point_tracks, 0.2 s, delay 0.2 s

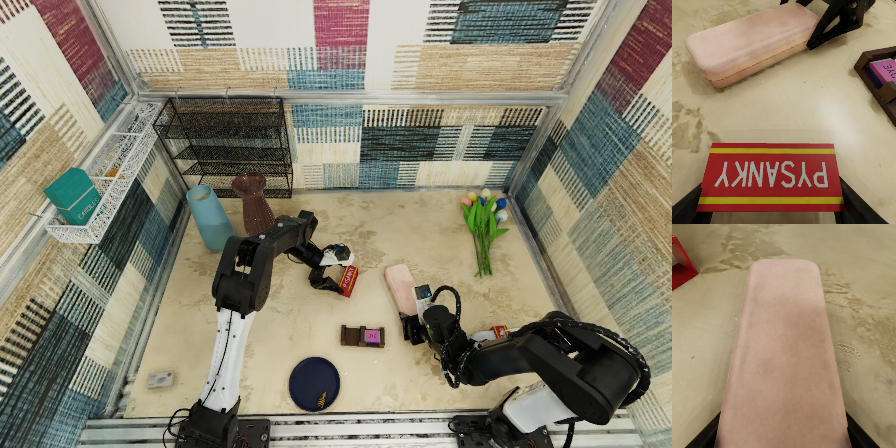R 212 239 913, -22 -23 95, 96 -23 17, 70. L 22 154 964, 77 57 28, -32 73 -60, 78. Camera 875, -1 -63 -77
0: (436.8, 336.6, 0.800)
1: (399.0, 316.8, 0.906)
2: (429.8, 307.8, 0.921)
10: (310.2, 255.0, 0.930)
11: (338.1, 292.6, 0.934)
12: (348.8, 264.1, 0.993)

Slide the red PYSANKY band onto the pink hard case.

0: (438.7, 334.3, 0.788)
1: (399.8, 317.2, 0.892)
2: (426.0, 306.5, 0.910)
10: (310.2, 254.2, 0.929)
11: (338.5, 290.6, 0.936)
12: (348.4, 264.1, 0.990)
